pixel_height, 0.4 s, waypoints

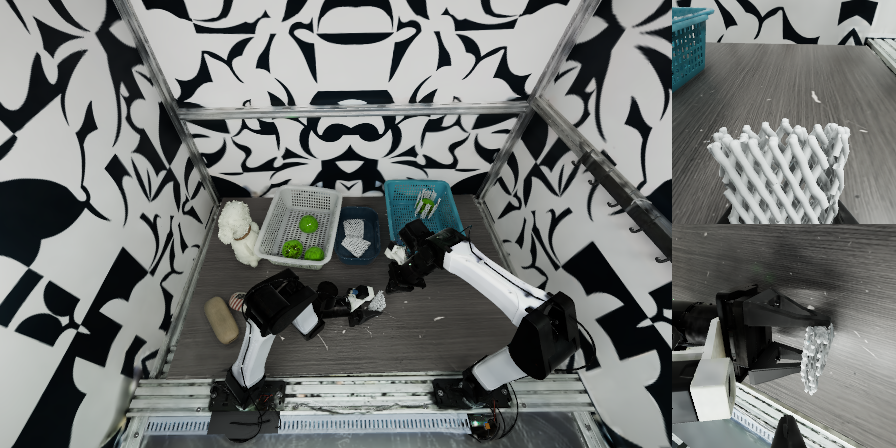R 149 746 364, -48 87 -8, 87 48 12, 0. L 123 855 361, 97 19 14, 14 -1 -99, 42. Camera 907, 0 78 63, 100 0 0

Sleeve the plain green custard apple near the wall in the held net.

R389290156500500502500 L376307045500501500511
